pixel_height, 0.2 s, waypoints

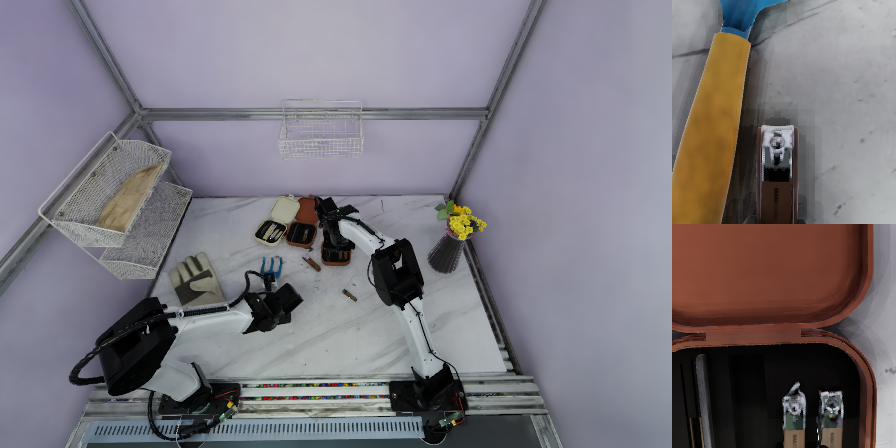R 14 841 574, 3 96 27, 100 -2 -4, 16. L -192 863 351, -10 88 47, 98 2 18, 17. Camera 883, 0 78 63, 100 0 0

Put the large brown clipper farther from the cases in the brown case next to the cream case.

R342245072501500500499 L276301043499500499483
